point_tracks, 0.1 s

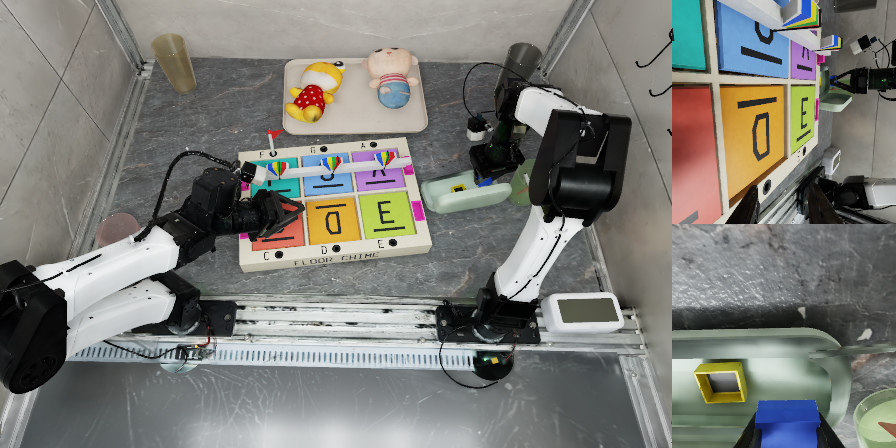R 344 -107 942, 0 48 88, 97 -22 12, 30. L -84 -23 821, 80 -10 60, 50 -44 -75, 28. Camera 840, 1 -45 -89
0: (503.1, 144.2, 0.836)
1: (474.1, 180.0, 0.939)
2: (494.2, 175.6, 0.945)
10: (239.0, 217.9, 0.750)
11: (299.7, 207.1, 0.804)
12: (289.7, 217.8, 0.839)

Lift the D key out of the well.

0: (504.7, 140.1, 0.827)
1: (481.2, 174.3, 0.932)
2: (489.2, 172.5, 0.935)
10: (239.0, 218.0, 0.750)
11: (299.7, 207.2, 0.804)
12: (289.7, 217.8, 0.839)
